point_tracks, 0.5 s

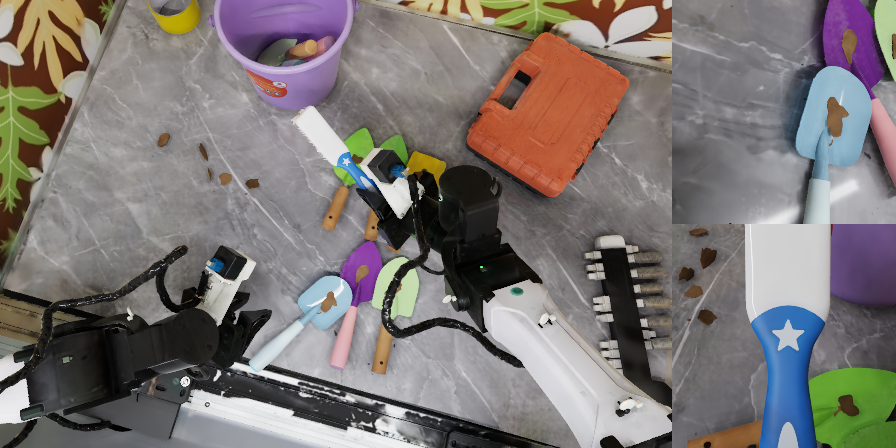R 50 -54 658, -65 -45 62, 66 -73 16, 22. L -120 121 640, 56 -15 82, 77 45 -44, 46. Camera 756, 0 -22 -98
0: (432.7, 224.0, 0.584)
1: (360.3, 197.7, 0.655)
2: (378.6, 177.4, 0.661)
10: (182.9, 338.1, 0.542)
11: (268.7, 320.6, 0.626)
12: (237.3, 296.2, 0.655)

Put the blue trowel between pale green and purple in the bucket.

0: (432.7, 224.2, 0.584)
1: (365.2, 192.6, 0.657)
2: (373.9, 182.9, 0.660)
10: (181.0, 385.3, 0.553)
11: (264.5, 358.1, 0.638)
12: (235.4, 324.4, 0.657)
